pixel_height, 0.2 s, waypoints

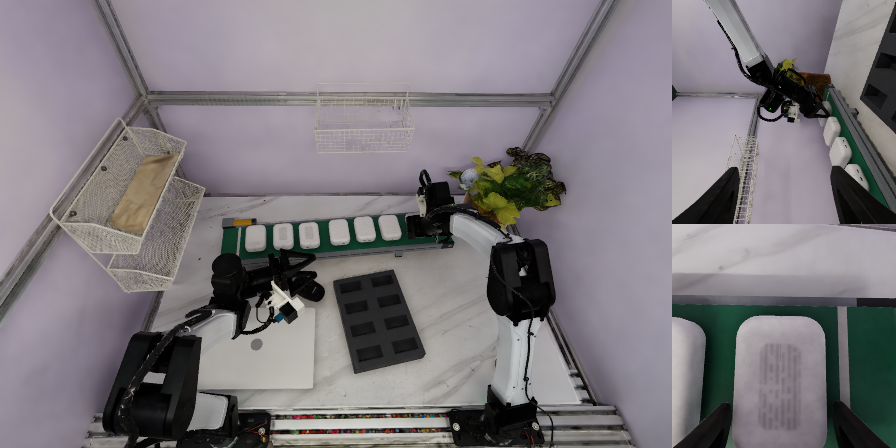R 275 808 653, -7 85 52, 99 0 14, 71. L -51 660 414, 95 1 31, 0 100 -2, 64. Camera 887, 1 77 64, 100 -1 0

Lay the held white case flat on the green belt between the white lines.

R431223158501500501501 L310267227500500500501
